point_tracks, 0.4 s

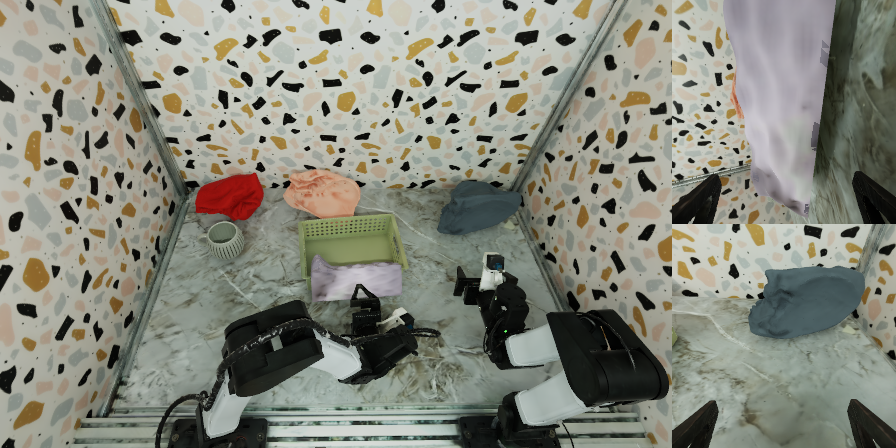R 369 121 908, 8 -58 81, 100 1 -9, 94. L 61 196 881, -10 -55 83, 2 83 56, 94. Camera 881, 1 -64 -77
0: (492.0, 306.9, 0.811)
1: (456.3, 270.3, 0.913)
2: (502.1, 271.4, 0.903)
10: (369.0, 342.4, 0.782)
11: (359.8, 318.1, 0.913)
12: (360.8, 285.8, 0.849)

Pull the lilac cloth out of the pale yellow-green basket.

10: (369.7, 342.5, 0.782)
11: (359.2, 317.9, 0.912)
12: (360.9, 285.8, 0.848)
